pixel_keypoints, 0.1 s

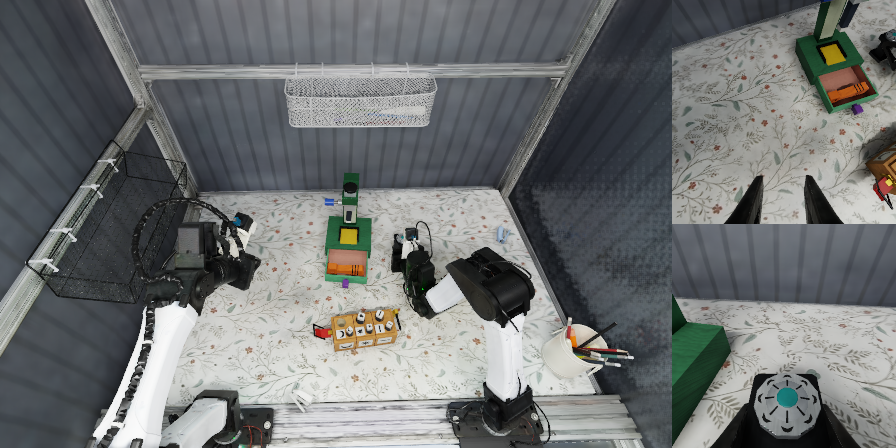R 208 61 1009, -5 -60 80, 100 -7 1, 48. L -198 86 755, 29 -6 96, 92 30 -26, 28. Camera 880, -1 -63 -77

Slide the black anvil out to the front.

R576573500558529492576526494 L383570500423559501408551499
